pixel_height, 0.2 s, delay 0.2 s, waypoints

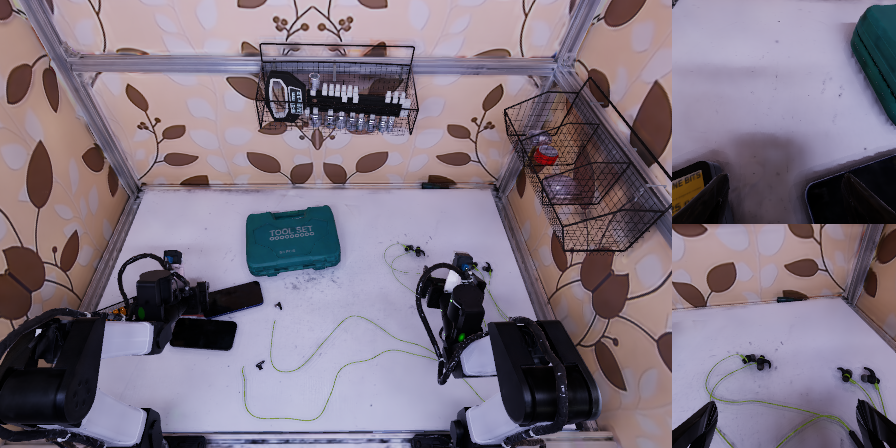R 266 783 505, 10 26 96, 99 3 -12, 93. L -354 837 497, -2 61 79, 100 -1 3, 78. Camera 895, 0 77 64, 100 -1 0

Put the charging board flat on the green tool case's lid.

L158284104479540514499
